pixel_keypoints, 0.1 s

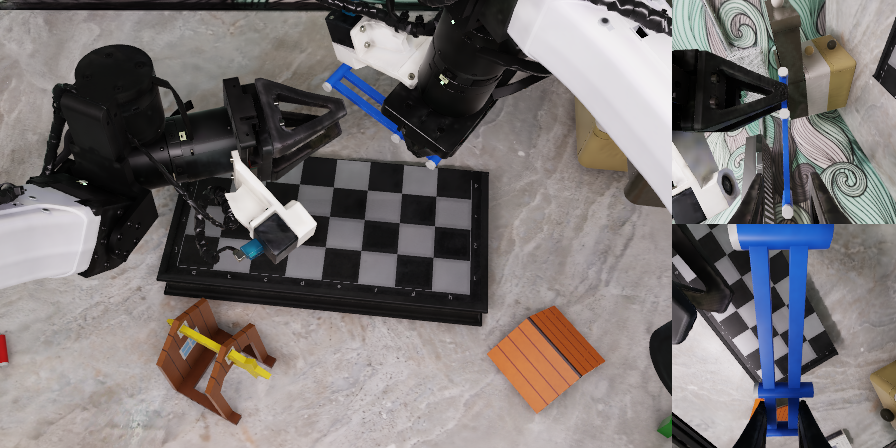R 80 -78 633, -12 34 93, 61 -72 33, 21. L -6 -94 637, 95 -22 20, -12 32 94, 30. Camera 731, -1 -50 -87

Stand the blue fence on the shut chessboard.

R627259500583381506596358495 L378378505505357507512314501
